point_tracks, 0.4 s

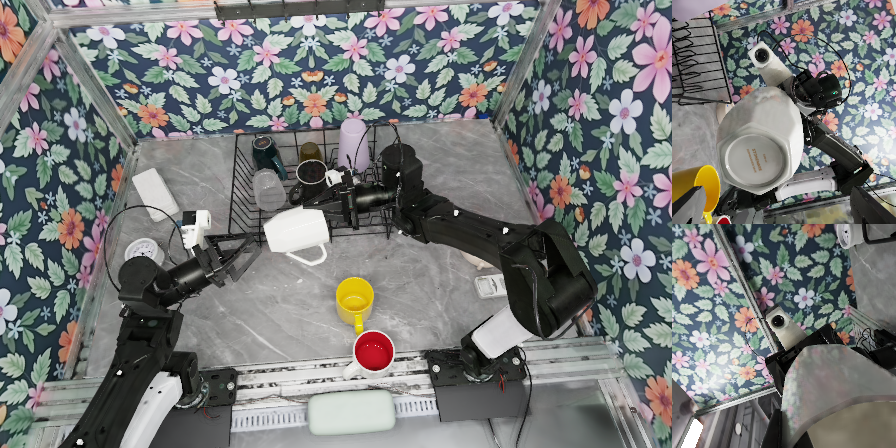R -50 -32 740, -99 16 0, 13 78 61, 7. L -160 41 719, 86 -46 22, 7 -32 -95, 89. Camera 885, -2 -53 -85
0: (371.5, 197.4, 0.739)
1: (308.5, 201.6, 0.731)
2: (310.9, 213.0, 0.748)
10: (189.5, 277.4, 0.693)
11: (245.9, 237.5, 0.668)
12: (254.0, 253.0, 0.771)

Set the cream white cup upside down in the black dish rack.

0: (372.9, 190.5, 0.727)
1: (309.1, 194.7, 0.715)
2: (310.4, 203.0, 0.729)
10: (189.0, 276.7, 0.691)
11: (245.3, 236.6, 0.665)
12: (253.4, 251.3, 0.768)
